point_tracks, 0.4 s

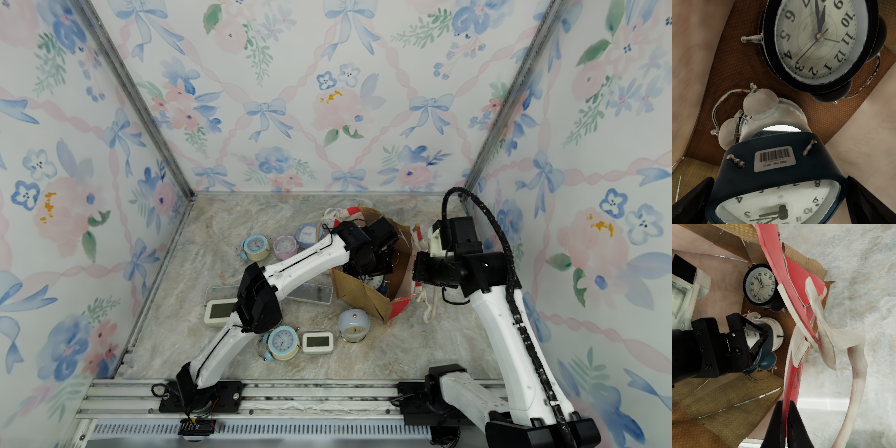R 211 116 723, -19 17 97, 96 24 15, 3. L 103 147 866, 26 46 85, 96 -21 -18, 91. Camera 884, 0 -63 -78
0: (447.1, 269.8, 0.607)
1: (415.9, 269.4, 0.721)
2: (424.5, 271.4, 0.724)
10: (363.3, 258.7, 0.764)
11: (388.7, 269.7, 0.857)
12: (352.4, 276.4, 0.876)

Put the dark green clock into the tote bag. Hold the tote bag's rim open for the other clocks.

0: (447.0, 270.6, 0.607)
1: (416.7, 270.5, 0.721)
2: (424.0, 272.2, 0.724)
10: (358.3, 246.1, 0.699)
11: (391.7, 253.7, 0.785)
12: (353.4, 263.1, 0.819)
